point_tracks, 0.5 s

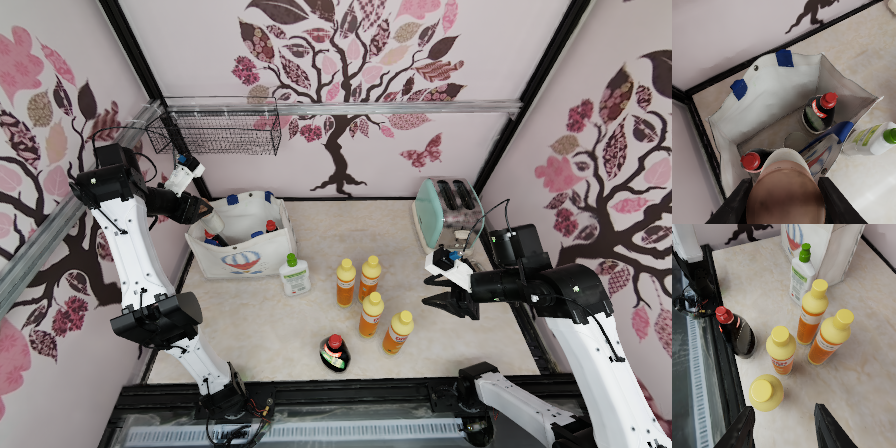R 199 144 576, -73 24 64, 31 -72 62, 44. L -343 -44 686, 30 3 95, 87 39 -29, 44. Camera 856, 0 -64 -76
0: (491.3, 286.3, 0.499)
1: (428.0, 305.3, 0.556)
2: (431.0, 278.7, 0.596)
10: (156.2, 201.6, 0.571)
11: (209.9, 211.3, 0.676)
12: (191.6, 202.0, 0.695)

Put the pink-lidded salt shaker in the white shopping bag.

0: (491.2, 286.4, 0.499)
1: (427.9, 305.4, 0.556)
2: (430.9, 278.8, 0.596)
10: (159.4, 197.4, 0.574)
11: (205.3, 203.5, 0.687)
12: (199.5, 200.3, 0.692)
